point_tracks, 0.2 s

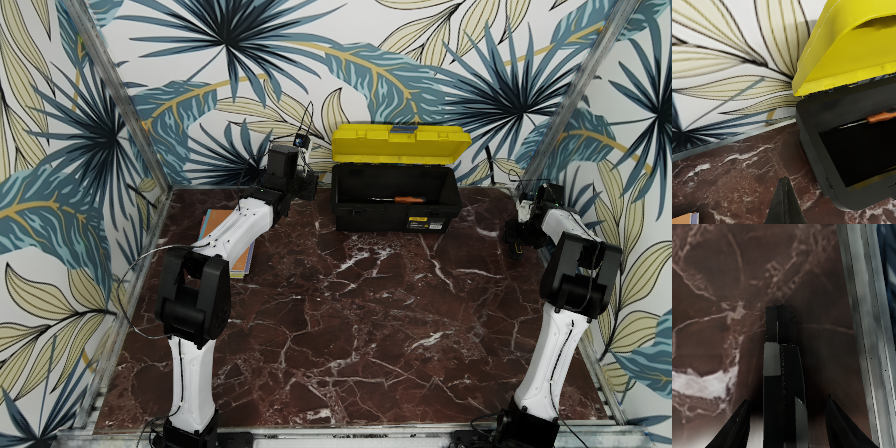R 520 44 1101, 5 24 97, 99 12 -8, 55. L -74 -123 963, 27 -34 90, 95 26 -19, 0. Camera 897, 1 -62 -78
0: (533.5, 229.6, 0.985)
1: (501.3, 237.4, 1.104)
2: (527.8, 240.6, 1.098)
10: (288.8, 187.7, 0.855)
11: (310.7, 176.8, 0.961)
12: (303.4, 175.0, 0.965)

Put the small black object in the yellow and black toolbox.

0: (531.9, 229.1, 0.991)
1: (499.8, 236.8, 1.110)
2: (526.3, 240.0, 1.104)
